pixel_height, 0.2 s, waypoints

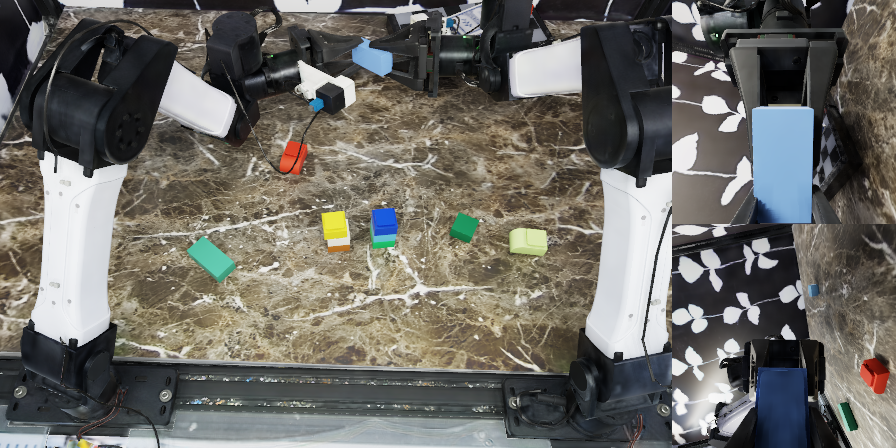R 62 540 612, -98 12 15, 9 97 -23, 31. L 27 546 625, 93 -1 36, 9 97 -22, 31. Camera 689, 0 86 52, 100 0 0

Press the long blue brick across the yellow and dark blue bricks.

R379056150500500500469 L355053144500500500469
